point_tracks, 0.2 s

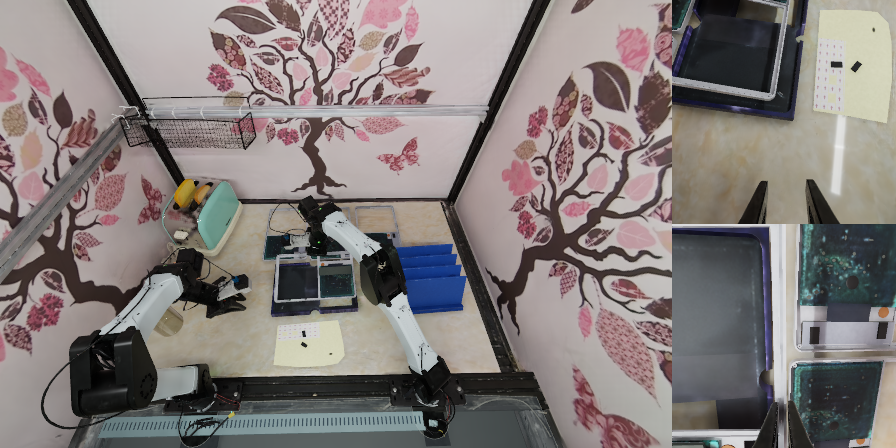R -84 103 976, -24 55 80, -7 -83 55, 6. L -283 237 821, 60 42 68, 20 75 -64, 26. Camera 892, -1 -64 -77
0: (318.7, 235.4, 0.880)
1: (312.3, 256.2, 0.968)
2: (312.2, 249.7, 0.983)
10: (204.0, 293.3, 0.739)
11: (241.1, 310.6, 0.806)
12: (241.4, 296.3, 0.836)

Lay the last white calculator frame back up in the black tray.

0: (317.5, 238.5, 0.883)
1: (311.7, 260.3, 0.968)
2: (311.6, 255.5, 0.981)
10: (204.1, 293.3, 0.739)
11: (241.1, 310.6, 0.806)
12: (241.4, 296.2, 0.836)
